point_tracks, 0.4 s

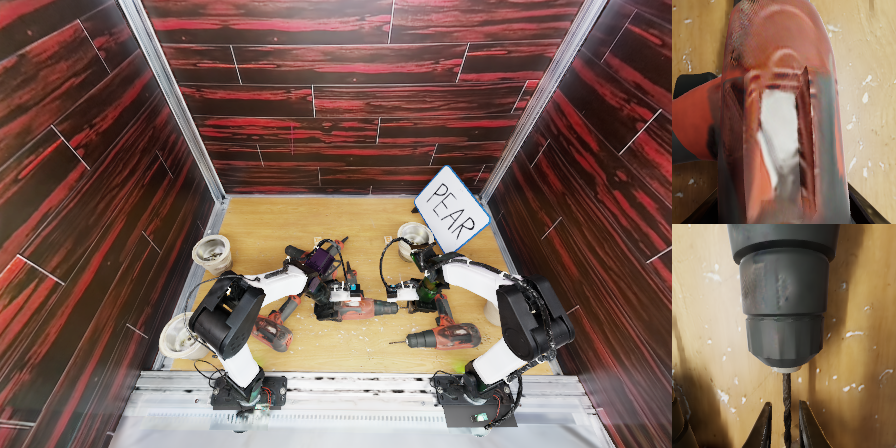R 238 266 896, -25 68 69, 0 -71 70, 19. L 9 267 894, 51 60 62, -4 74 -68, 69. Camera 897, -1 -63 -78
0: (429.0, 288.0, 0.814)
1: (412.1, 313.6, 0.882)
2: (409.8, 302.2, 0.910)
10: (318.0, 291.2, 0.819)
11: (338.3, 321.8, 0.864)
12: (339.1, 295.5, 0.924)

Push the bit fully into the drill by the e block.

0: (433.0, 290.1, 0.822)
1: (409.5, 313.5, 0.887)
2: (407.2, 301.8, 0.914)
10: (318.0, 291.3, 0.819)
11: (338.5, 315.5, 0.878)
12: (339.0, 301.3, 0.910)
